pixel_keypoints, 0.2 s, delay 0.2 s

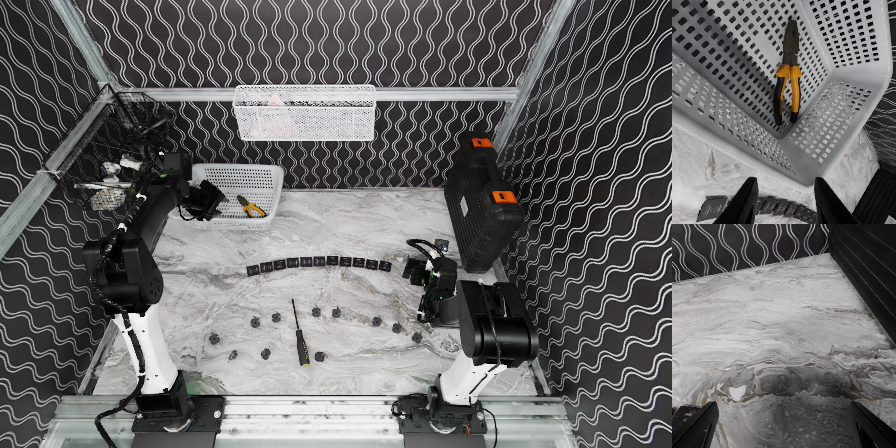R 265 112 962, 4 -41 91, 98 18 4, 93. L -343 -56 965, 29 11 95, 56 -83 -7, 41. Camera 879, 0 -63 -78

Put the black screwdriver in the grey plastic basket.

R597591500 L362477451398475458383502458
